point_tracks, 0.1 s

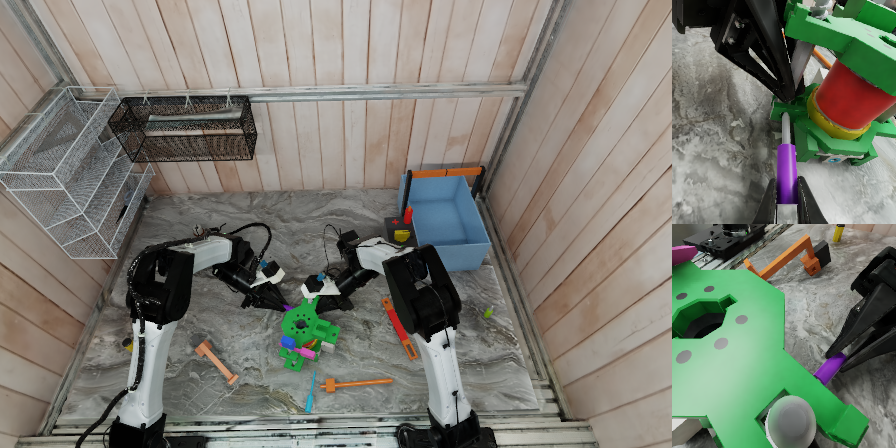R -58 216 915, -75 64 16, -46 -68 57, 12. L -139 212 950, 83 55 2, -33 54 -78, 13. Camera 903, -3 -63 -78
0: (349.1, 281.0, 0.895)
1: (315.4, 315.7, 0.906)
2: (310.1, 305.3, 0.924)
10: (243.4, 280.4, 0.948)
11: (279.4, 310.2, 0.937)
12: (285.1, 301.2, 0.963)

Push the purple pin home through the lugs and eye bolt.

0: (349.1, 281.0, 0.895)
1: (314.4, 313.8, 0.909)
2: (311.1, 307.2, 0.921)
10: (242.8, 280.7, 0.947)
11: (280.0, 308.8, 0.941)
12: (283.4, 303.4, 0.957)
